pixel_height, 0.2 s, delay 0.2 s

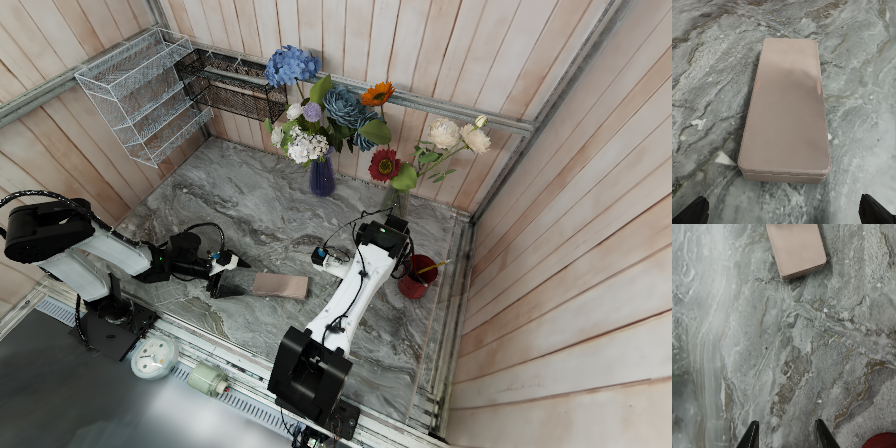R 31 675 292, -32 94 12, 38 2 92, 29. L -269 819 381, 88 47 -6, -6 -2 -100, 86. Camera 860, 1 82 58, 100 -1 0

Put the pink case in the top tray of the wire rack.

R347288185500500500501 L244278041501501487499
